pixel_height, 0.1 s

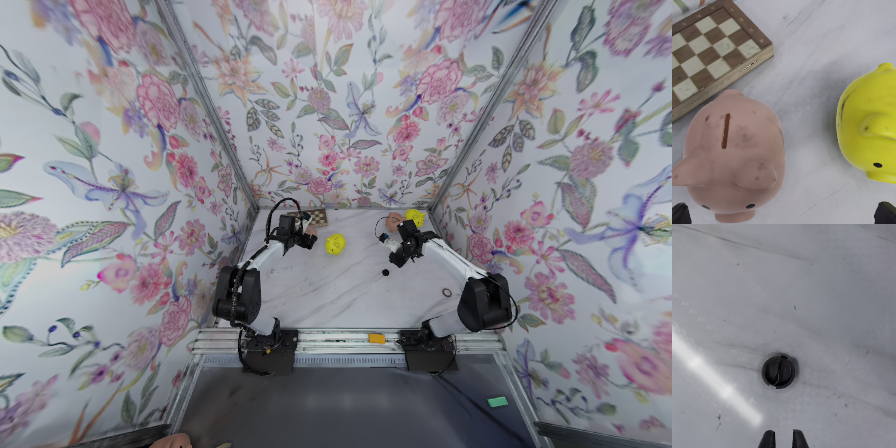R 257 757 429, -21 95 21, 70 0 71, 9. L -138 727 548, 35 68 65, 87 2 -49, 94. Camera 885, 0 76 65, 100 0 0

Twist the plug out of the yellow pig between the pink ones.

R389250179516496519499 L312239158502501499499
